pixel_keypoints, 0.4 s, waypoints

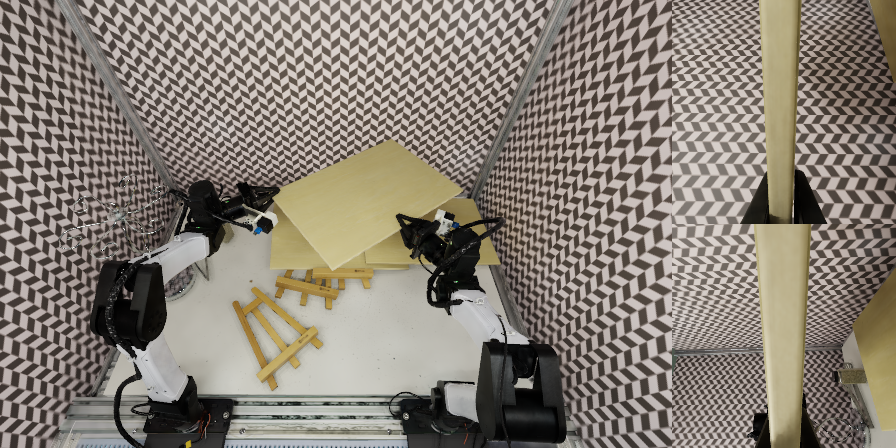R 164 -12 780, -59 -62 51, -2 65 76, 8. L -164 -85 835, 87 -39 31, 1 64 77, 9. Camera 881, -1 -63 -78

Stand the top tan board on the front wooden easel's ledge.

R599540501564490506562498498 L397478499441457495439450503
